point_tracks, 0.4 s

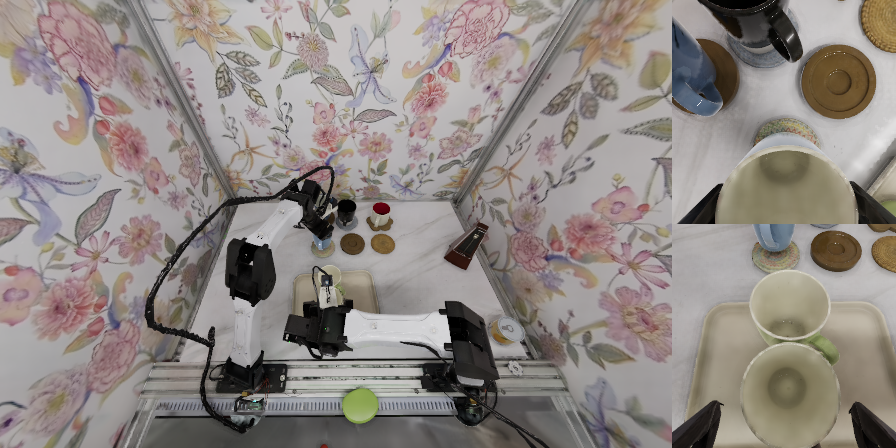R -22 246 668, -2 -8 100, 100 -4 1, 94. L -56 22 856, 30 37 88, 70 55 -46, 81. Camera 793, 0 -64 -77
0: (328.2, 324.7, 0.549)
1: (310.5, 304.4, 0.668)
2: (347.5, 302.8, 0.669)
10: (309.6, 217.5, 0.750)
11: (330.7, 236.8, 0.832)
12: (313.6, 222.5, 0.879)

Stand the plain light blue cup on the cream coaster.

0: (329.2, 322.7, 0.572)
1: (312.1, 303.8, 0.691)
2: (348.1, 302.0, 0.692)
10: (309.5, 220.9, 0.759)
11: (328.5, 238.4, 0.846)
12: (315.2, 227.2, 0.883)
